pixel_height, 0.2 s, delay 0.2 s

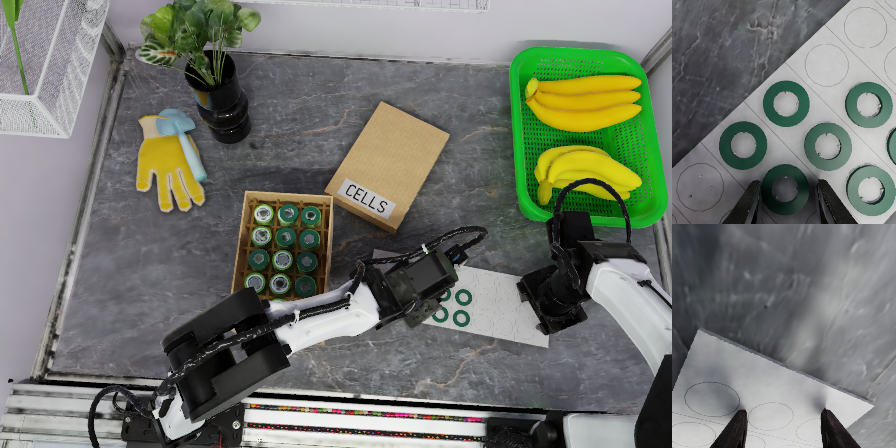R 359 883 154, -1 100 -10, 36 -9 -93, 50. L 157 884 194, 41 87 27, 56 -1 -83, 37. Camera 901, 0 94 34, 100 0 0

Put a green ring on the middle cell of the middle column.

R534313016499501500501 L420289018501500500488
